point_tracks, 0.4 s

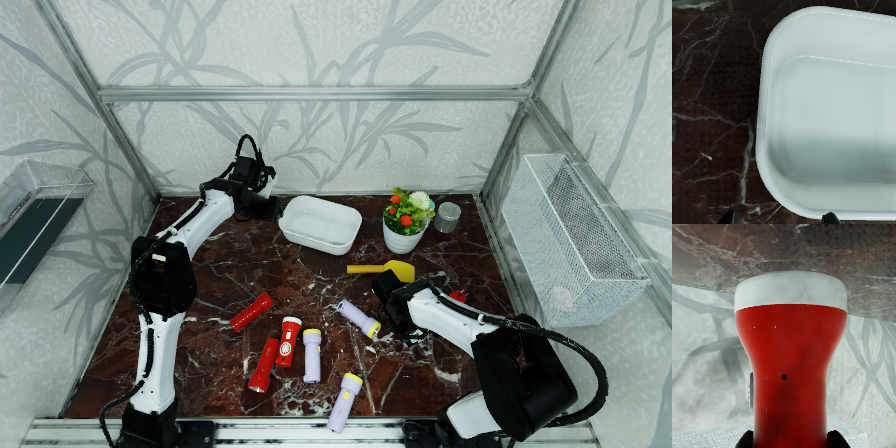R 275 197 823, 77 3 64, -48 -63 61, 32. L -180 -32 1008, 30 17 94, 94 11 -32, 38. Camera 880, -1 -64 -77
0: (420.8, 313.7, 0.747)
1: (459.3, 315.3, 0.808)
2: (444.5, 298.4, 0.839)
10: (252.4, 203.9, 0.895)
11: (283.0, 214.1, 0.998)
12: (265.3, 212.2, 1.017)

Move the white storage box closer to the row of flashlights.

0: (420.4, 318.2, 0.758)
1: (451.8, 314.7, 0.832)
2: (446.3, 308.0, 0.844)
10: (250.7, 203.0, 0.909)
11: (283.0, 213.3, 1.009)
12: (266.1, 210.6, 1.031)
